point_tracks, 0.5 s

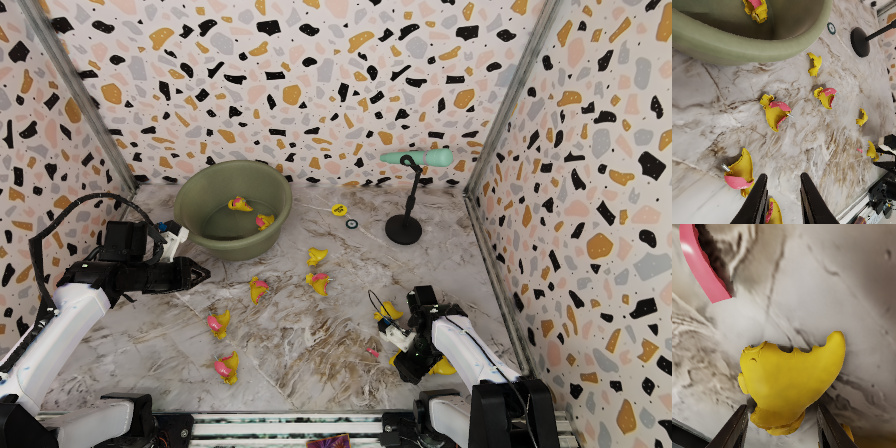R 179 346 844, -9 69 71, 73 -44 52, 49. L -304 116 799, 50 12 86, 86 -22 -47, 23. Camera 876, 3 -65 -76
0: (425.0, 347.2, 0.758)
1: (402.0, 379.4, 0.826)
2: (420.1, 360.4, 0.862)
10: (150.2, 275.9, 0.696)
11: (207.4, 274.2, 0.789)
12: (194.5, 277.0, 0.809)

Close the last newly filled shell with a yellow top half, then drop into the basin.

0: (425.0, 347.2, 0.758)
1: (402.0, 379.5, 0.826)
2: (420.2, 360.3, 0.862)
10: (148.8, 352.8, 0.705)
11: (205.5, 340.6, 0.798)
12: (196.6, 355.2, 0.805)
